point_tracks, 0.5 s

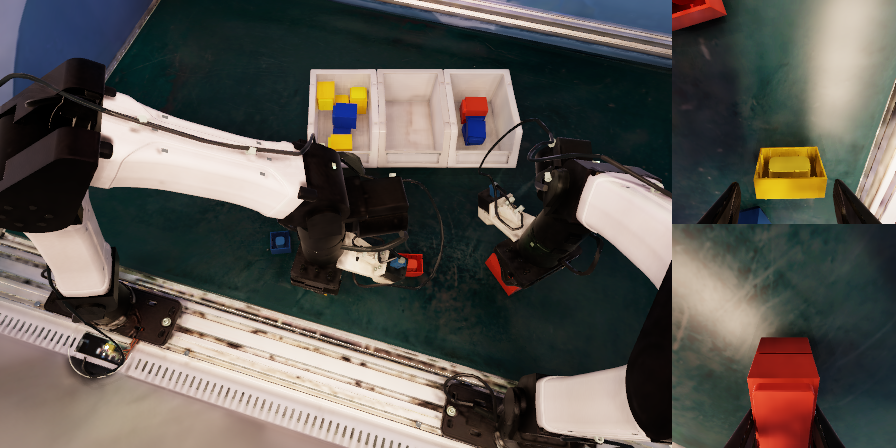R 279 75 699, 0 47 88, 88 -42 22, 31. L -16 69 694, 1 44 90, -26 87 -42, 63. Camera 699, -1 -44 -90
0: (549.1, 238.3, 0.593)
1: (503.9, 280.3, 0.693)
2: (530.3, 265.7, 0.704)
10: (322.9, 236.7, 0.586)
11: (318.2, 294.5, 0.677)
12: (332.8, 244.9, 0.712)

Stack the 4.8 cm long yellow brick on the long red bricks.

0: (549.1, 238.3, 0.593)
1: (512.0, 275.8, 0.696)
2: (522.3, 270.1, 0.701)
10: (322.1, 244.4, 0.604)
11: (317.1, 299.9, 0.694)
12: (330.6, 251.0, 0.729)
